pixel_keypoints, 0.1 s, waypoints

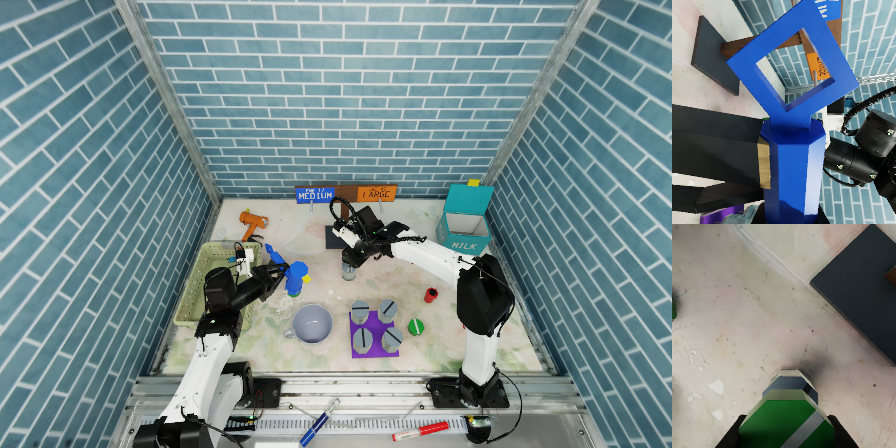R 44 102 901, -39 30 87, 66 -56 49, 46. L -146 126 774, 70 -42 59, 27 -61 -75, 23. Camera 883, 1 -64 -77

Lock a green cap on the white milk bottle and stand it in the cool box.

R531537507512551520516545495 L411604501448564511448569489
